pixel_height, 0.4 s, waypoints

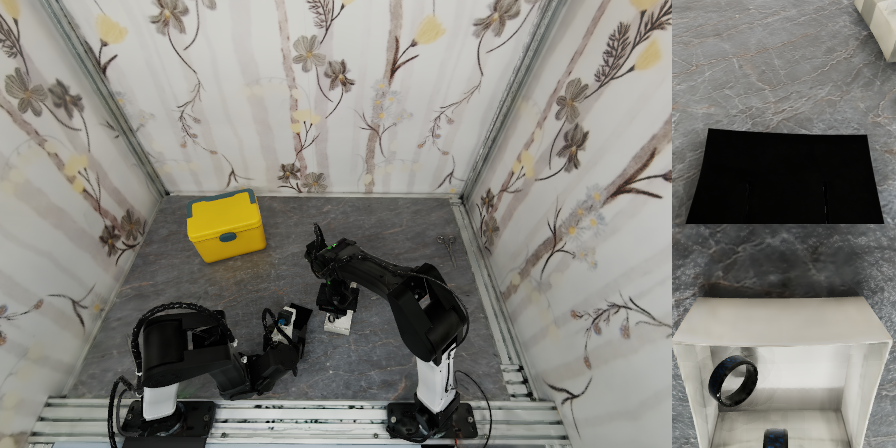R 11 818 358, 0 99 -12, 98 -3 -19, 7. L -112 874 347, 28 41 87, 95 0 -30, 62. Camera 886, 1 77 64, 100 -1 0

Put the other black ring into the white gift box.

R342311078505498501494 L293327008498500501497
